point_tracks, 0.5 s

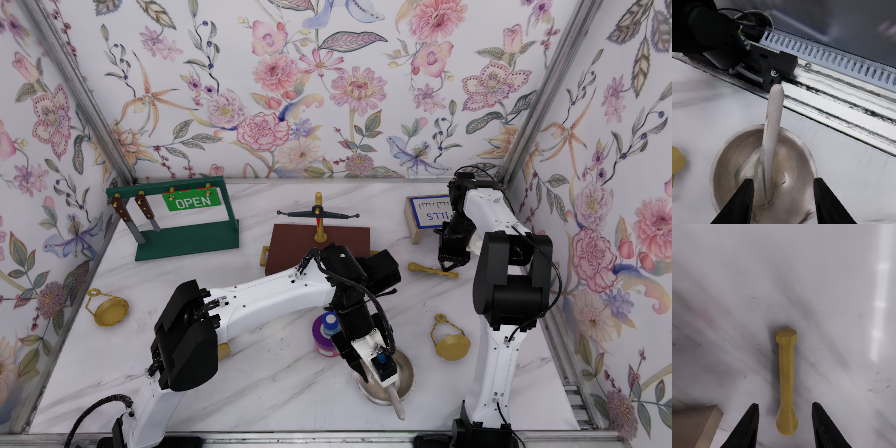R 271 91 974, -4 63 78, -21 75 -62, 38. L 73 271 735, 34 89 30, -89 41 -21, 43. Camera 865, 0 -64 -77
0: (460.2, 231.1, 0.881)
1: (446.9, 251.9, 0.991)
2: (446.1, 271.0, 0.956)
10: (354.0, 317.0, 0.700)
11: (360.5, 378.5, 0.729)
12: (389.9, 362.0, 0.742)

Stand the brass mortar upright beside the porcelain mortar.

0: (460.2, 231.2, 0.880)
1: (446.9, 252.1, 0.991)
2: (446.2, 270.8, 0.956)
10: (322.2, 306.7, 0.677)
11: (333.4, 371.7, 0.702)
12: (357.2, 345.5, 0.741)
